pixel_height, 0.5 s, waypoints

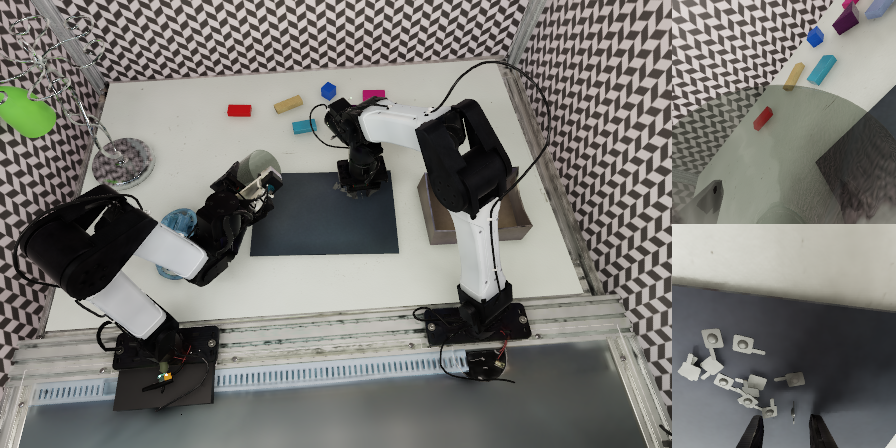R 40 813 503, -2 100 -3, 99 2 14, 27. L -199 735 495, 11 24 96, 64 72 -26, 77. Camera 836, -2 89 46, 100 2 0

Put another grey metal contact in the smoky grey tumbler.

R362192025502500496501 L250178101500500500489
